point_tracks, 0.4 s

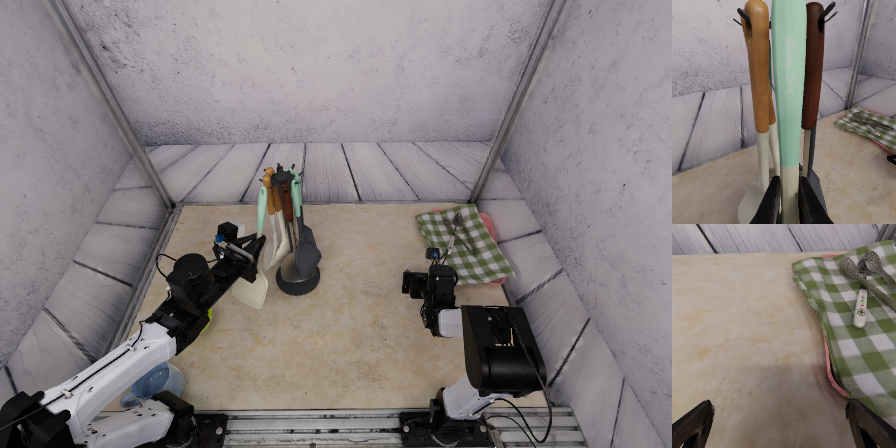R 260 148 972, 5 -31 95, 100 3 -4, 89. L -182 36 765, 51 -63 59, 86 39 -32, 11. Camera 891, 0 -67 -74
0: (432.8, 294.7, 0.858)
1: (404.8, 273.2, 0.974)
2: (441.8, 274.4, 0.970)
10: (222.1, 276.3, 0.694)
11: (263.7, 242.0, 0.760)
12: (253.4, 236.7, 0.770)

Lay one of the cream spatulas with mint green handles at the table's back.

10: (220.0, 278.1, 0.689)
11: (259.7, 241.3, 0.754)
12: (253.0, 237.8, 0.761)
